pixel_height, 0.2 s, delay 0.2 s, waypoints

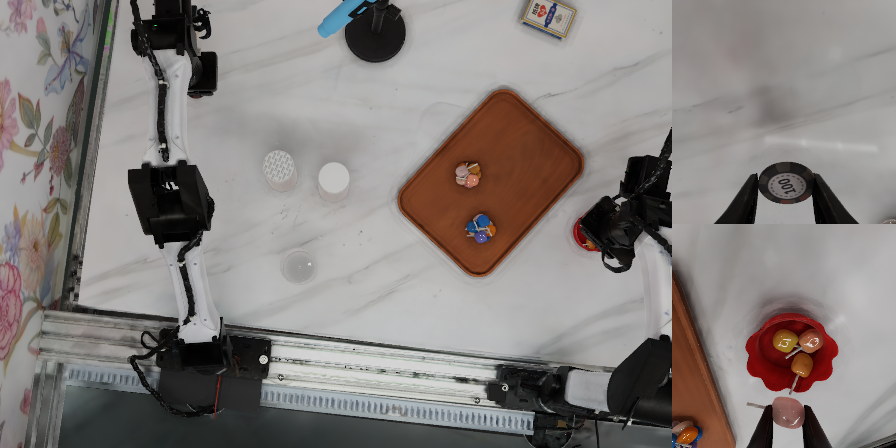R 466 1259 98, 1 100 -1, 71 -2 -71, 20. L -236 1278 366, 0 100 0, 100 0 1, 39. Camera 1333, 1 100 9, 100 -1 0

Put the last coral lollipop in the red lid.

R601234086502500502488 L195086055499500500493
